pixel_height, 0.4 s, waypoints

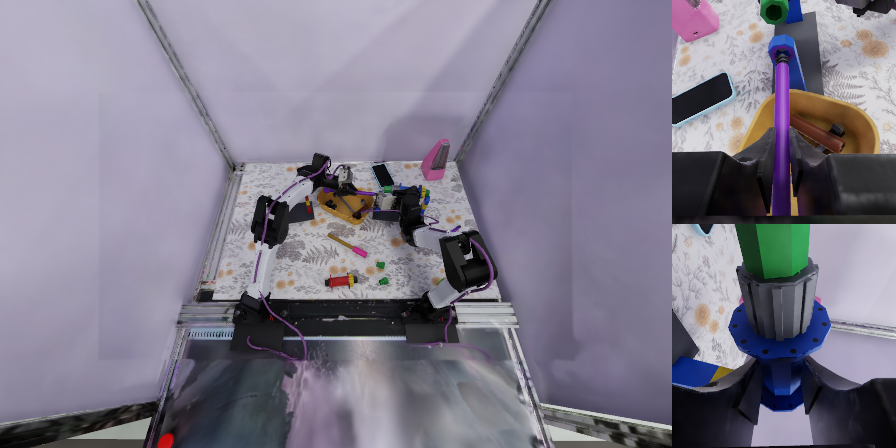R 289 794 615, 9 25 96, 3 -97 25, 34. L 64 823 641, 95 30 -6, -13 22 -97, 15. Camera 958, -2 86 51, 100 2 0

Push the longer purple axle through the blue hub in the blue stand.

R411192158499499500466 L355191135500500500485
